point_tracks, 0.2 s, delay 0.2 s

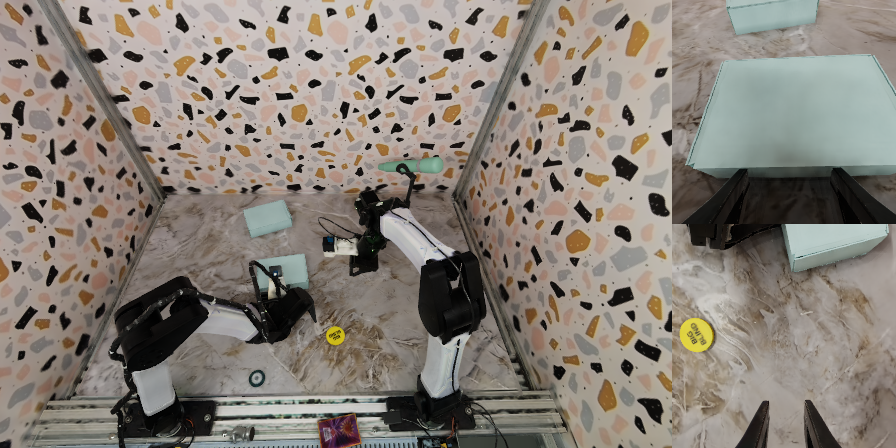R 49 125 861, -34 65 68, 4 -72 70, 24. L -167 200 920, -16 -27 95, 98 -11 14, 58. Camera 858, 1 -66 -75
0: (371.6, 242.9, 0.779)
1: (353.4, 275.4, 0.846)
2: (353.5, 262.5, 0.877)
10: (279.5, 313.2, 0.806)
11: (293.0, 289.4, 0.925)
12: (266.8, 293.1, 0.915)

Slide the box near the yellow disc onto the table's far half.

0: (398.7, 247.1, 0.736)
1: (373.4, 277.7, 0.809)
2: (375.9, 258.6, 0.846)
10: (279.6, 297.8, 0.835)
11: (293.2, 278.0, 0.955)
12: (267.7, 281.2, 0.945)
